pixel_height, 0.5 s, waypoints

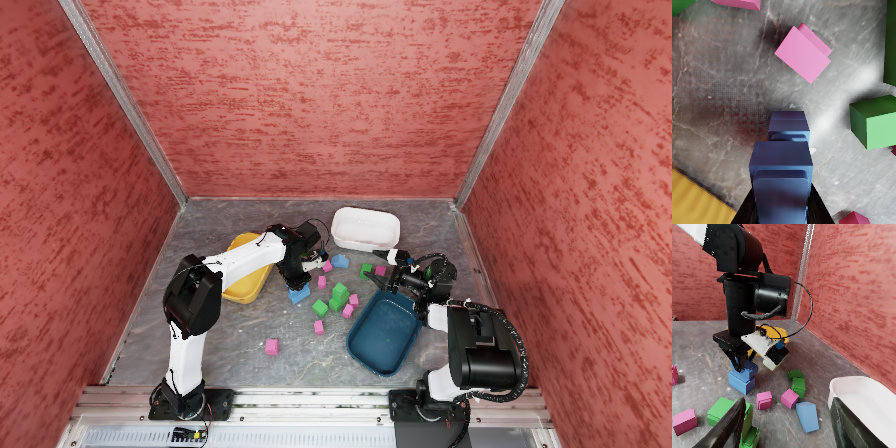R 104 702 428, -90 1 43, 42 -16 89, 62. L -119 831 431, 1 100 2, 58 1 -81, 31. Camera 906, 0 78 63, 100 0 0

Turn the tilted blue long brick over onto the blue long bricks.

R373264203499500500499 L297286071497499500469
